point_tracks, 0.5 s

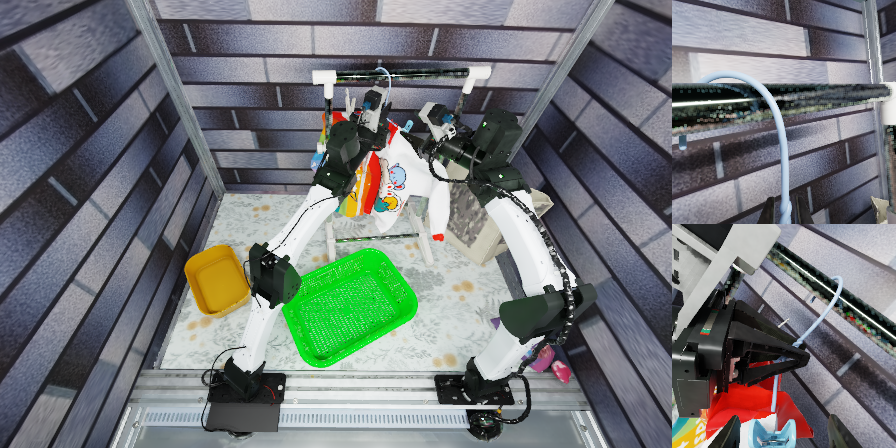R 179 -236 638, -72 -58 39, 59 -80 -9, 53. L 124 -293 668, 54 -82 18, 84 50 -22, 12. Camera 865, 2 -62 -78
0: (457.0, 148.2, 0.591)
1: (402.3, 137.3, 0.641)
2: (421.3, 111.6, 0.635)
10: (360.6, 143.0, 0.646)
11: (391.6, 108.5, 0.664)
12: (380.1, 103.3, 0.672)

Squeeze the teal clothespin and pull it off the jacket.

0: (452.3, 149.4, 0.605)
1: (398.9, 139.6, 0.656)
2: (416.8, 114.9, 0.651)
10: (360.6, 143.0, 0.646)
11: (389.4, 107.5, 0.666)
12: (382.3, 104.3, 0.670)
